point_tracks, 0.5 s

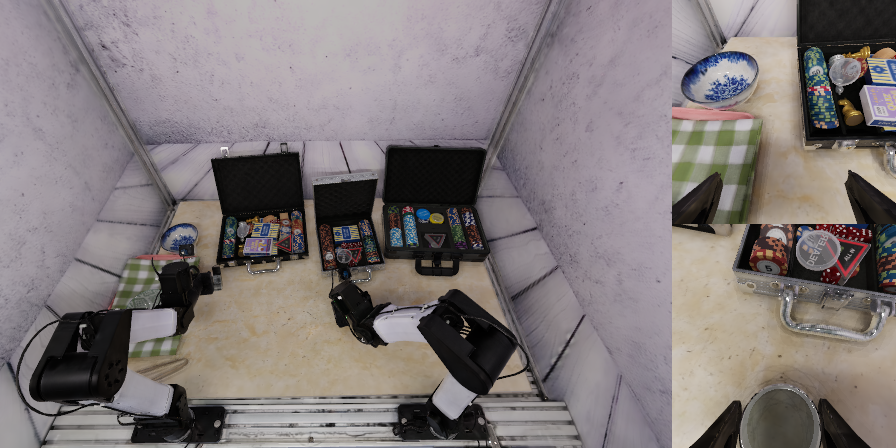R 35 227 922, -16 -2 99, 96 -25 15, 53. L -400 136 934, -15 -33 93, 99 -7 13, 89. Camera 884, 0 -65 -76
0: (357.5, 314.5, 0.803)
1: (336.1, 305.7, 0.916)
2: (360.1, 298.4, 0.927)
10: (188.6, 291.9, 0.822)
11: (219.4, 268.5, 0.941)
12: (180.6, 271.9, 0.927)

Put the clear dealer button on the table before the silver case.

0: (355.1, 322.6, 0.809)
1: (333.4, 309.8, 0.920)
2: (356.1, 303.7, 0.932)
